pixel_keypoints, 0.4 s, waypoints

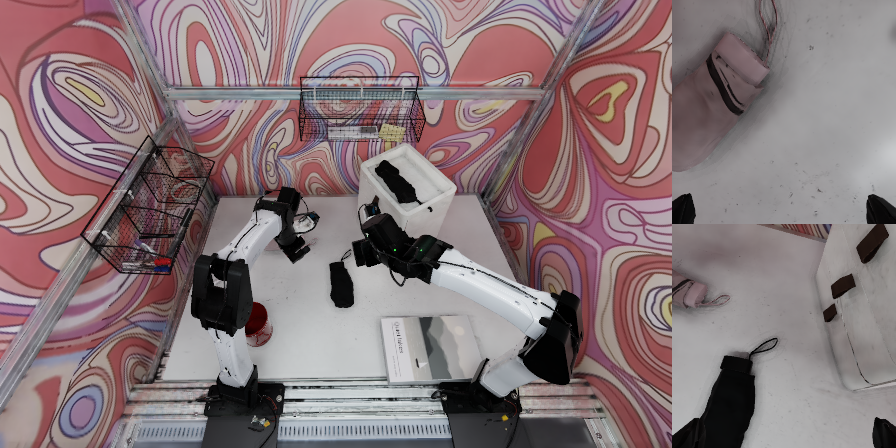R 100 51 791, -18 -13 97, 95 -28 14, 88. L -144 72 928, 1 41 91, 66 68 -31, 88. Camera 882, 0 -64 -77

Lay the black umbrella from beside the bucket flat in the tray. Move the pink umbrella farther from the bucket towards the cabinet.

R524608538497586539536578528 L427482570438533547440486567
